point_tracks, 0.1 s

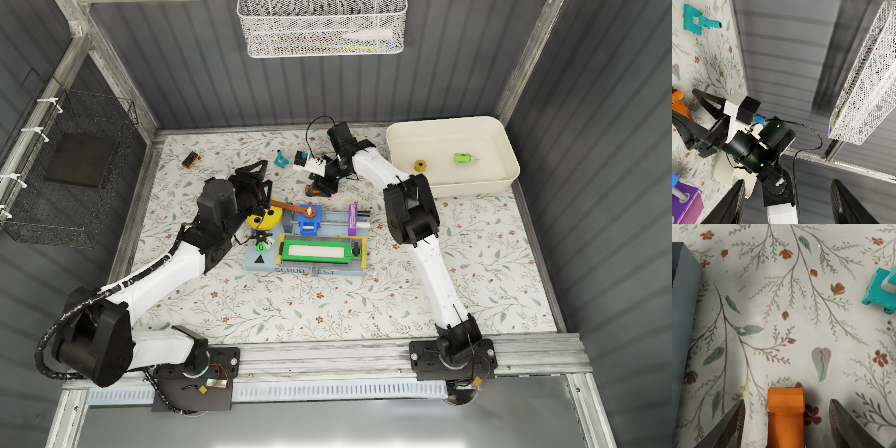R -74 -116 1142, -68 31 67, 10 -86 50, 60. L -168 -118 905, 37 -69 63, -8 -70 -71, 55. Camera 959, -3 -50 -86
0: (338.5, 169.0, 1.062)
1: (309.3, 196.2, 1.122)
2: (312.8, 174.6, 1.162)
10: (238.4, 207.6, 0.830)
11: (261.6, 161.3, 0.878)
12: (268.3, 186.4, 0.932)

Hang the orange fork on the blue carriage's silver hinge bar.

0: (336.1, 172.3, 1.074)
1: (307.3, 199.0, 1.135)
2: (311.1, 177.4, 1.175)
10: (238.4, 207.6, 0.830)
11: (261.8, 161.4, 0.879)
12: (268.5, 186.7, 0.932)
